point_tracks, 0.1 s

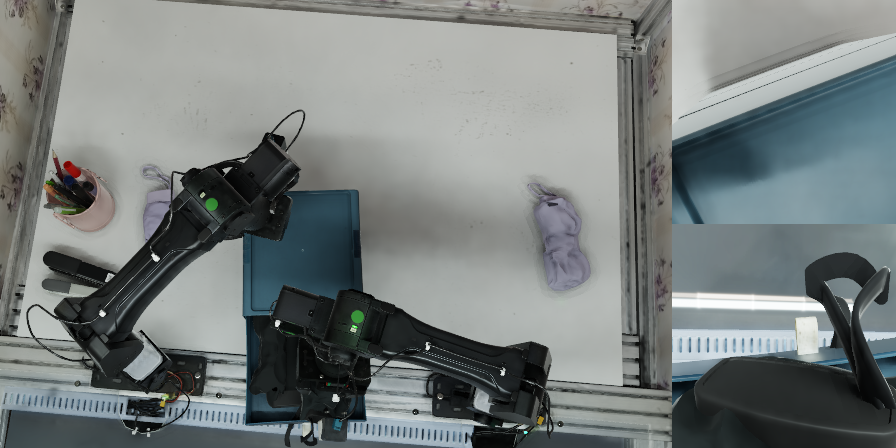R -18 247 1183, -20 64 74, -98 -12 -16, 47. L -104 -15 1237, 19 5 98, 94 26 -20, 4. Camera 1455, 0 -26 -97
0: (339.9, 348.6, 1.094)
1: (345.9, 392.8, 1.189)
2: (301.1, 389.0, 1.178)
10: (245.3, 209.1, 1.119)
11: (276.1, 216.6, 1.235)
12: (261.7, 212.6, 1.239)

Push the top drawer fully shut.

0: (337.5, 342.3, 1.111)
1: (333.7, 385.3, 1.203)
2: (318.6, 384.6, 1.200)
10: (245.4, 209.1, 1.119)
11: (276.0, 216.5, 1.235)
12: (262.1, 212.6, 1.239)
